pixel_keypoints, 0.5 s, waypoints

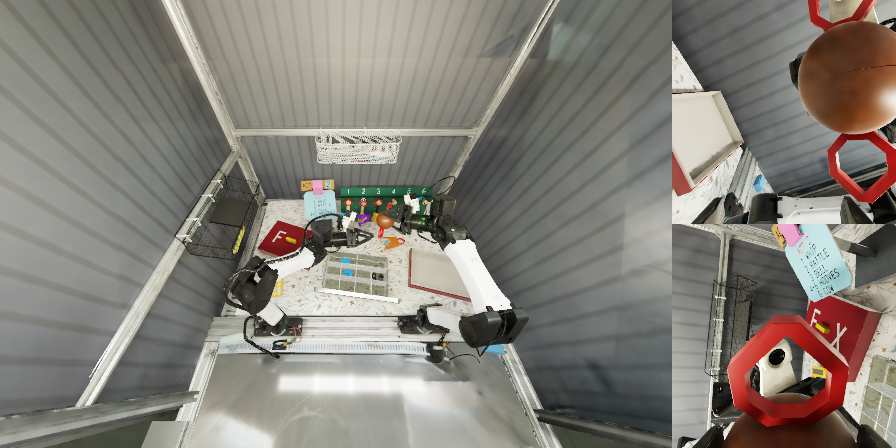R 195 -24 713, -84 -16 51, 38 48 79, 66. L 128 52 739, 100 -7 2, 0 -23 -97, 62. Camera 897, -2 -61 -79

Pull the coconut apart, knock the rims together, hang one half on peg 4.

R587492464551479472552486434 L498512488528506434531517449
